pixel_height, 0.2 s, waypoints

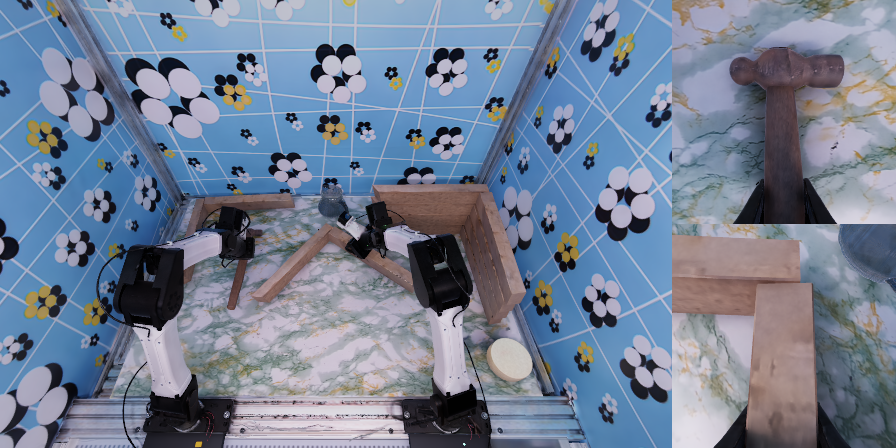R 41 850 610, -50 77 39, 60 -2 80, 35. L -314 847 585, -2 89 46, 100 1 1, 26. Camera 882, -1 77 64, 100 1 0

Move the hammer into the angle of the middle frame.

R352245032500500500465 L244242067511500499474
